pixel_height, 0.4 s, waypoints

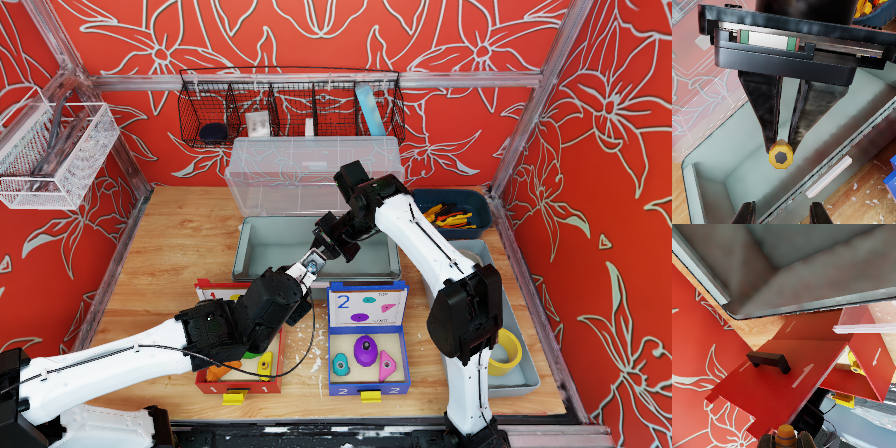R -57 654 462, -69 72 -10, 64 54 -54, 9. L -80 619 393, 27 44 86, 74 47 -48, 29. Camera 877, -1 76 64, 100 1 0

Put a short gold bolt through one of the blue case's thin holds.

R312256223500500500491 L308260240500500500501
